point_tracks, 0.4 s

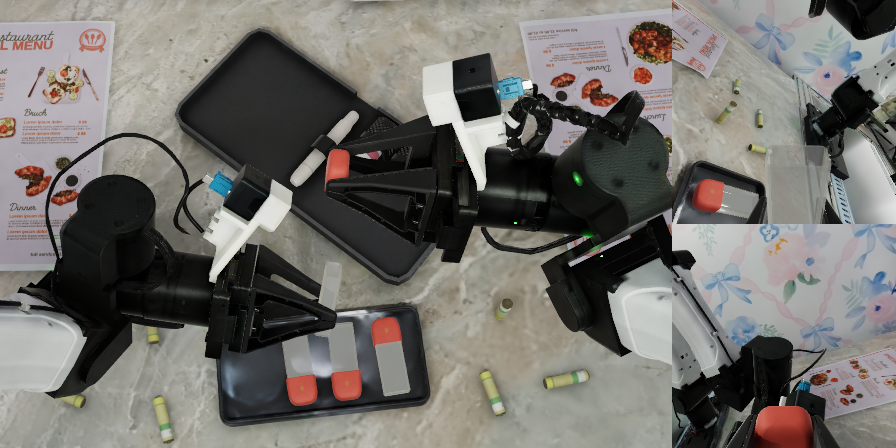R 8 -38 642, -99 -10 -5, 5 -80 60, 29. L -14 72 745, 98 16 7, -1 46 -89, 25. Camera 850, 0 -36 -93
0: (508.1, 189.2, 0.648)
1: (345.5, 198.7, 0.627)
2: (348.4, 147.9, 0.657)
10: (179.0, 287.0, 0.736)
11: (318.9, 324.0, 0.725)
12: (320.2, 294.8, 0.765)

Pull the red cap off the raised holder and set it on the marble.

0: (554.4, 227.4, 0.656)
1: (398.0, 203.7, 0.686)
2: (405.9, 190.1, 0.701)
10: (176.6, 256.0, 0.711)
11: (324.2, 267.0, 0.705)
12: (324.5, 250.0, 0.720)
